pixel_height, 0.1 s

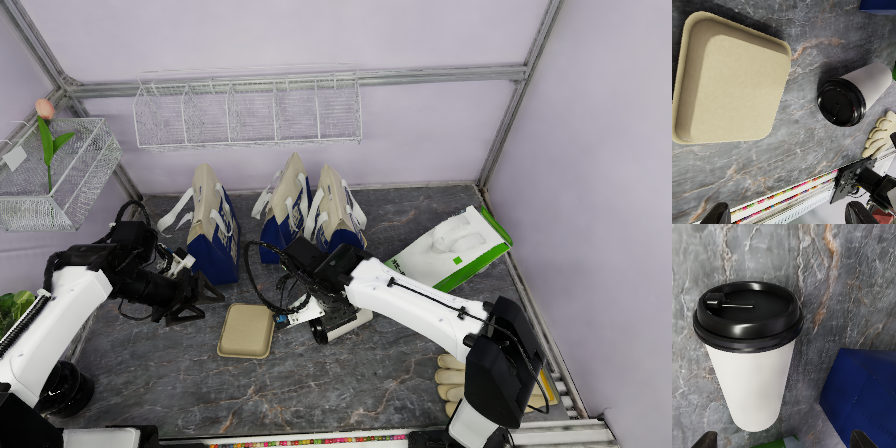R -25 680 347, -6 95 31, -41 -30 86, 65. L -273 646 326, 59 80 11, 76 -60 26, 61. Camera 824, -1 77 64, 100 2 0

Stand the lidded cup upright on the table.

R334305125475501481530 L207313130508519504501
